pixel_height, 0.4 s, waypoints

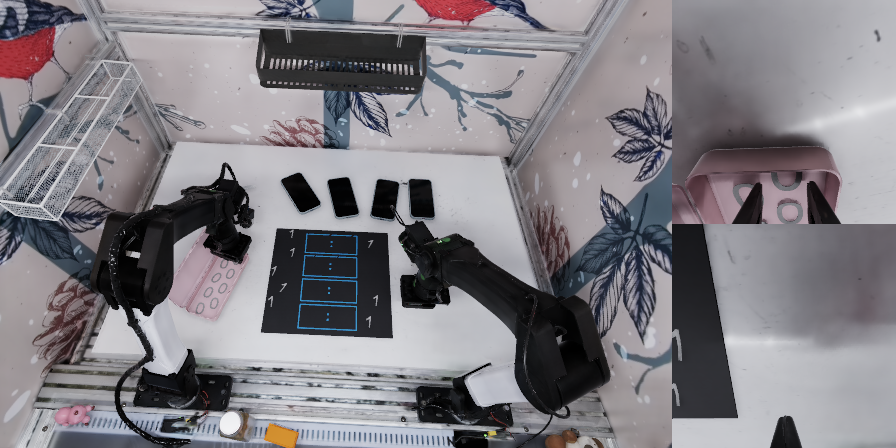R 210 806 309, 1 100 -1, 100 -1 -3, 0. L -251 849 449, -1 100 -1, 94 0 -34, 28. Camera 872, 2 83 55, 100 -2 0

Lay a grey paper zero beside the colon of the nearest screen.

R417304066500500500500 L236258018501499500499
